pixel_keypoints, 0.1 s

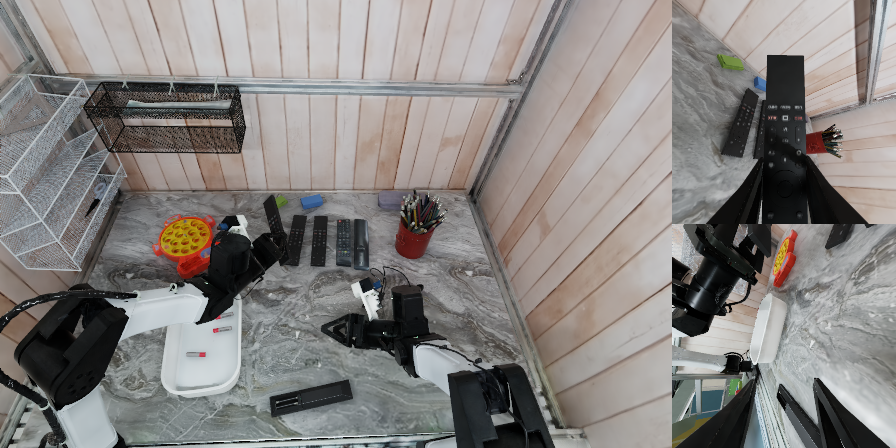R -7 231 821, -91 3 41, 40 32 86, 60. L -140 40 905, 43 -44 79, 61 -50 -61, 41. Camera 879, 3 -64 -77

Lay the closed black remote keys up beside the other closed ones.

R550666497489675489504648501 L415553536446523559432535538
